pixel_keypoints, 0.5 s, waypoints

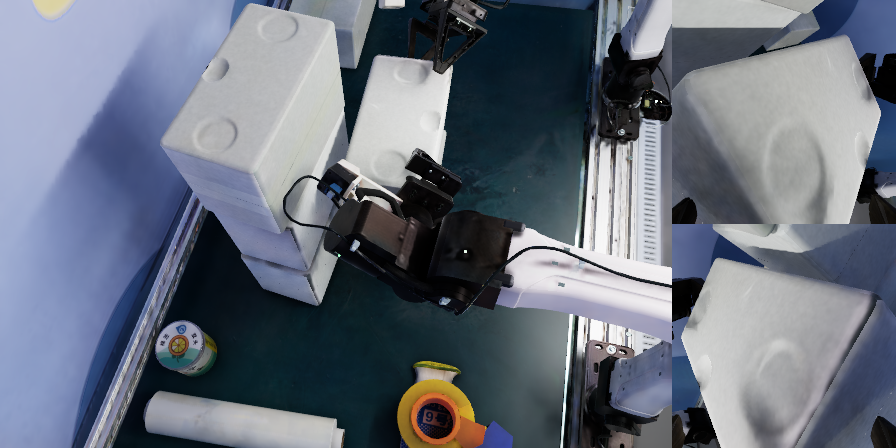R 135 -237 756, -41 90 17, -22 -28 94, 96. L 85 -52 681, 0 -59 81, 50 -70 -51, 95. Camera 896, -10 -43 -90

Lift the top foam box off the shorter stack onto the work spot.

R627149498607264497577266498 L578518490594384490541484492
